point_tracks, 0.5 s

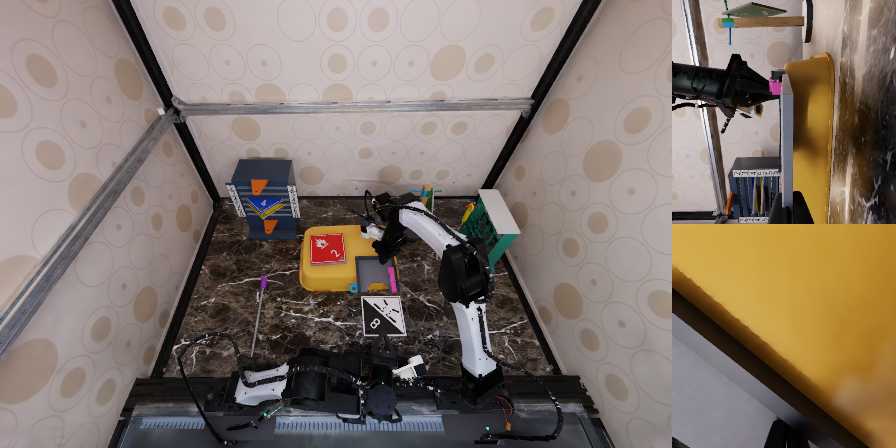R 157 121 927, -13 73 67, 73 -39 56, 0. L 133 317 784, 15 -76 64, -1 64 77, 5. Camera 879, -1 -64 -77
0: (392.8, 235.1, 0.847)
1: (381.2, 261.6, 0.922)
2: (385.0, 258.9, 0.933)
10: (381.2, 384.0, 0.708)
11: (382.7, 337.7, 0.794)
12: (383.9, 334.8, 0.775)

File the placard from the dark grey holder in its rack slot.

0: (392.9, 232.6, 0.847)
1: (381.4, 259.0, 0.924)
2: (385.2, 256.2, 0.935)
10: (381.4, 383.6, 0.707)
11: (382.9, 336.9, 0.791)
12: (383.8, 334.6, 0.776)
